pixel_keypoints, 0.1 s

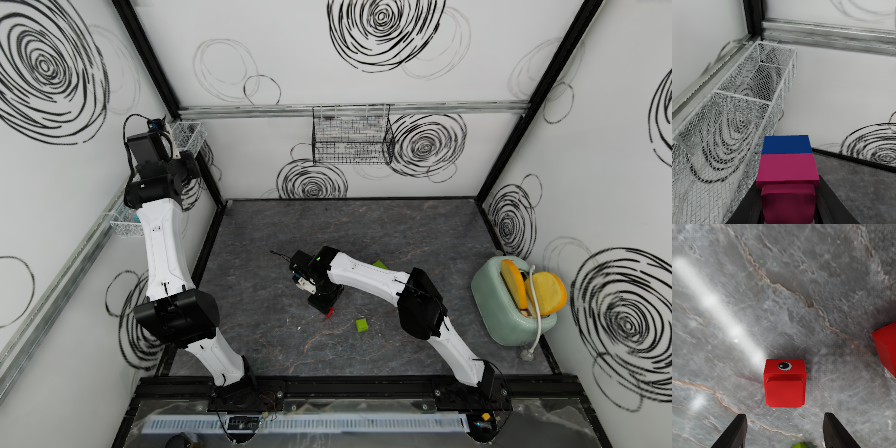R -28 253 867, 1 64 77, 54 -65 54, 50. L -413 -171 745, -23 -45 86, 96 -25 13, 31. Camera 885, -1 -64 -77

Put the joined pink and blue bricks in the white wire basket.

R490593500484635497498605503 L321412499337387487329388492
